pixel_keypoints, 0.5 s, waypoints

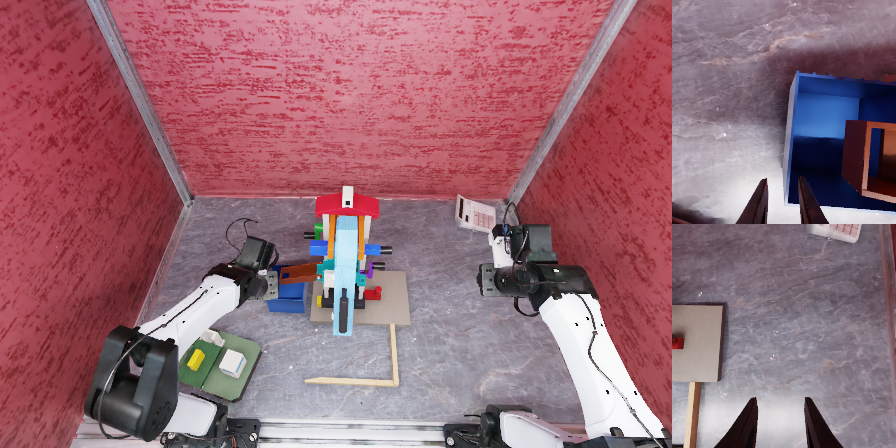R 347 127 776, 0 15 99, 100 1 -1, 33. L -189 167 897, 0 22 97, 100 -8 2, 23. Camera 898, 1 -65 -76

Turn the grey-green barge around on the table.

R679584500641583500661583500 L403610433429614444397639422
